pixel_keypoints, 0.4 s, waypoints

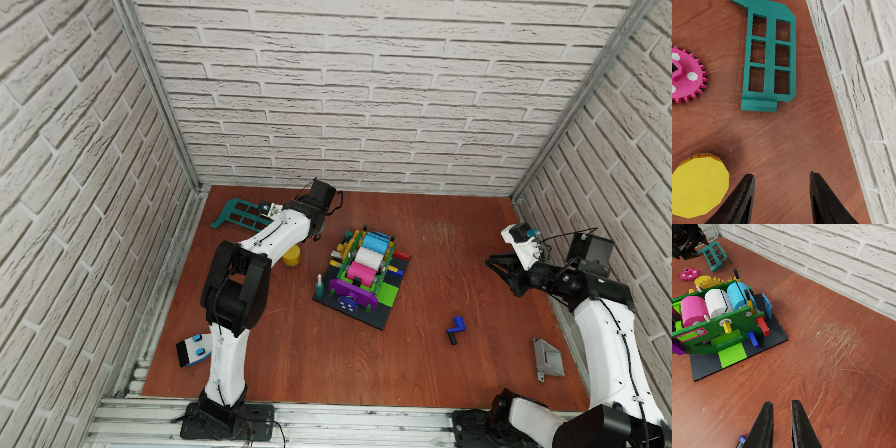R 361 86 777, -54 -19 82, 78 -48 40, 15. L -130 -11 976, -41 -5 91, 33 -94 10, 40. Camera 905, 4 -61 -79

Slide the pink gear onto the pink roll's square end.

R711581500652561502659551498 L457510517440501508430531485
